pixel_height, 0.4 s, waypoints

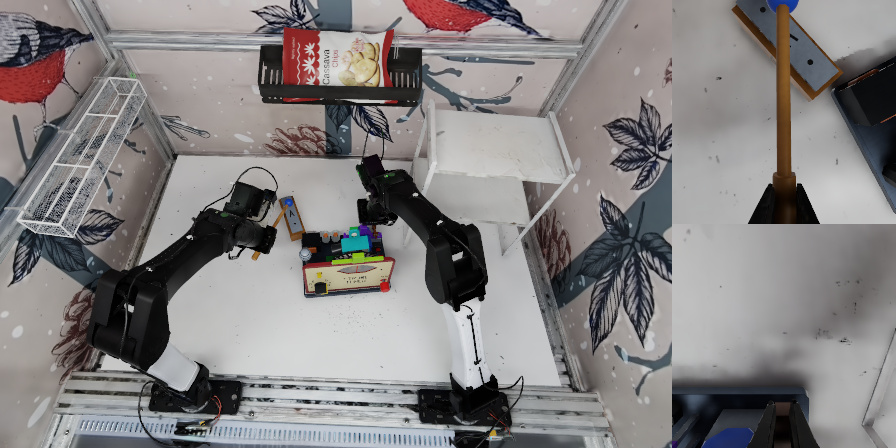R 106 865 570, -3 96 27, 100 1 9, 11. L -184 821 481, 16 90 41, 93 0 -37, 14. Camera 932, 0 84 54, 100 0 0

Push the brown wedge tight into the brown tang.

R374225064488490498489 L265239111500500500486
